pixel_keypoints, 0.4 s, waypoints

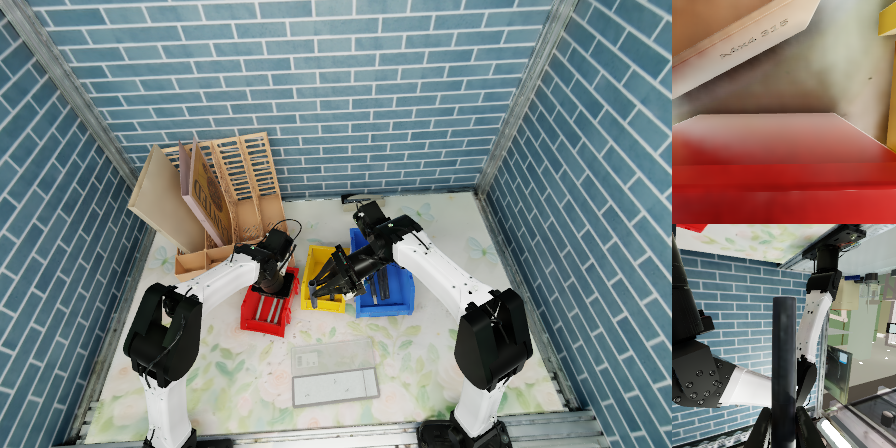R -41 135 694, -88 48 -5, 42 72 -56, 14. L -158 190 943, 7 46 89, 98 15 -15, 21. Camera 888, -2 -62 -79

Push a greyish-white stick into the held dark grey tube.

R530555500478591494483603506 L423577420445598431427593434
